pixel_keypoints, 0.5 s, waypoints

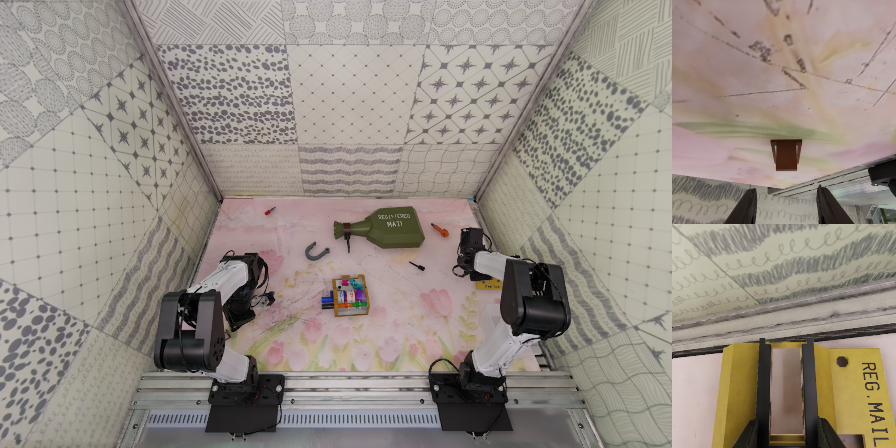R 525 152 944, 70 23 68, 0 95 -32, 34. L -314 299 821, -40 76 51, 55 64 -53, 37. Camera 882, 0 -63 -77

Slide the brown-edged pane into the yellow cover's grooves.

R638559499649561494650569505 L405611498399663492391636498
